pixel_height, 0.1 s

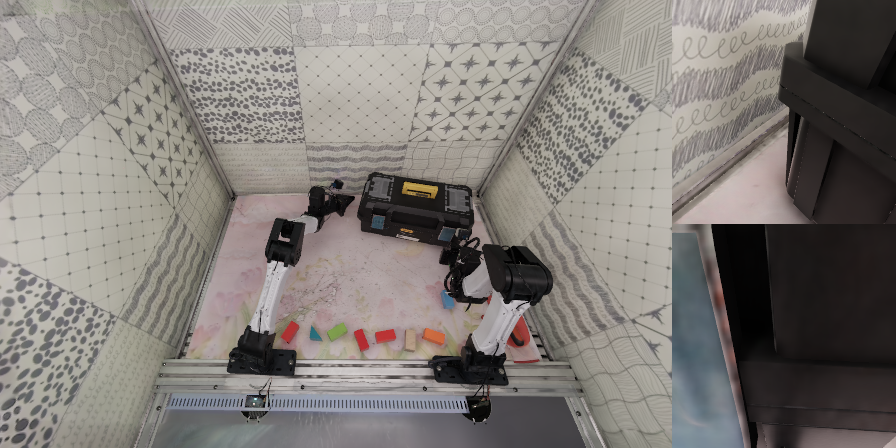R 417 835 545, 18 31 93, 98 0 -19, 0. L 48 830 783, 84 14 53, 55 -13 -83, 0. Camera 895, -2 79 61, 100 2 0

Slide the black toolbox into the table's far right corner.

R453240051500500500500 L363203067493512498500
